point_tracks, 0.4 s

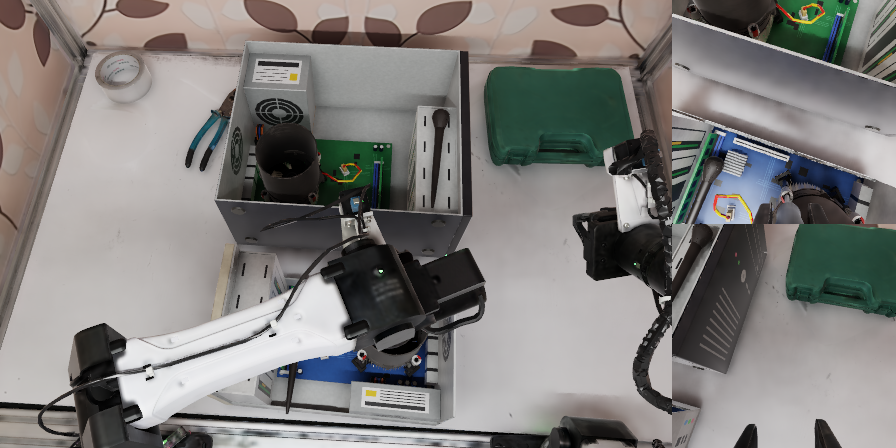R 314 -5 650, -10 -33 94, 99 -16 5, 29. L 36 59 692, -8 -17 98, 97 -23 4, 17. Camera 857, -2 -41 -91
0: (659.9, 258.8, 0.537)
1: (574.3, 223.4, 0.648)
2: (613.3, 217.1, 0.651)
10: (378.1, 297.1, 0.574)
11: (377.5, 265.9, 0.693)
12: (349.8, 272.6, 0.691)

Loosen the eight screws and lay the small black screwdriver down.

0: (659.9, 258.7, 0.537)
1: (574.3, 223.3, 0.648)
2: (613.4, 217.0, 0.651)
10: (386.3, 286.0, 0.560)
11: (374.5, 258.6, 0.678)
12: (359.5, 263.4, 0.677)
